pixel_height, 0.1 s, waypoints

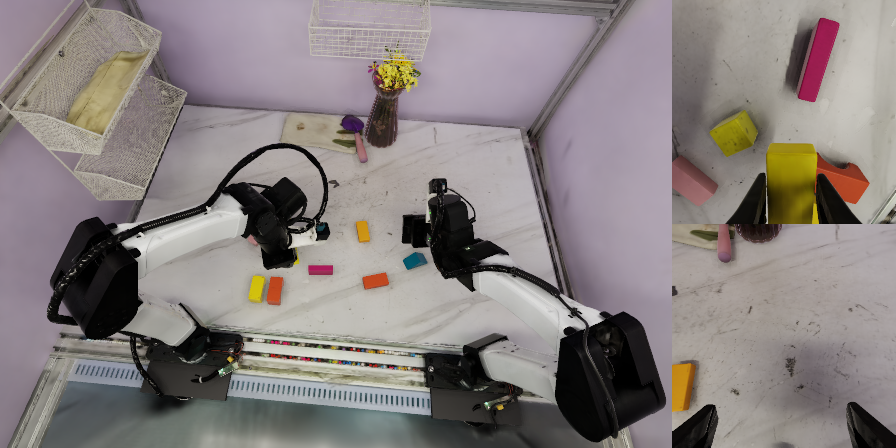R 221 720 427, -4 65 76, 100 0 6, 87. L -100 750 340, 17 98 4, 23 0 -97, 27. Camera 832, 1 87 50, 100 -2 0

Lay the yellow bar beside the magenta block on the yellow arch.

R408252087453493494499 L272265083502445499487
